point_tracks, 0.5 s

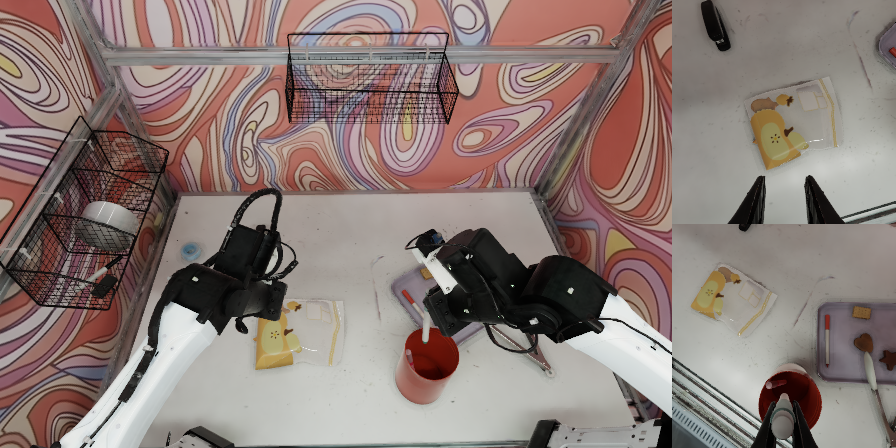R 161 132 659, -32 20 93, 84 -40 37, 12. L -127 137 739, 13 20 97, 97 19 -17, 30. Camera 890, -1 -64 -77
0: (478.0, 301.5, 0.548)
1: (424.1, 307.1, 0.653)
2: (438.4, 298.1, 0.665)
10: (246.7, 295.4, 0.622)
11: (281.2, 299.5, 0.735)
12: (256.6, 293.6, 0.743)

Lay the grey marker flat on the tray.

0: (481.1, 303.0, 0.543)
1: (430.3, 306.9, 0.652)
2: (439.3, 301.2, 0.659)
10: (246.7, 295.5, 0.622)
11: (281.2, 299.5, 0.735)
12: (256.7, 293.6, 0.743)
